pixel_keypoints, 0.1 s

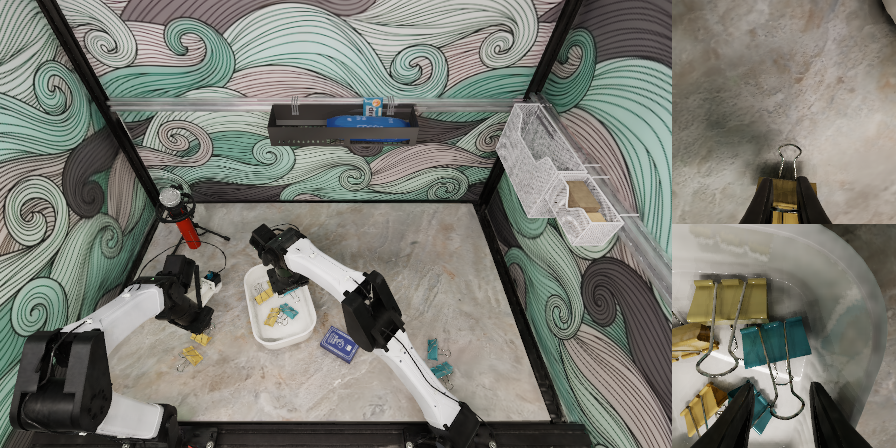R -124 172 967, -2 49 87, 92 -33 21, 37. L -343 258 897, 8 52 85, 92 28 -26, 19. Camera 893, 0 -66 -75

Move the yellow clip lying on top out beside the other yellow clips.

R453565489444594490467582492 L348630508372651511365647505
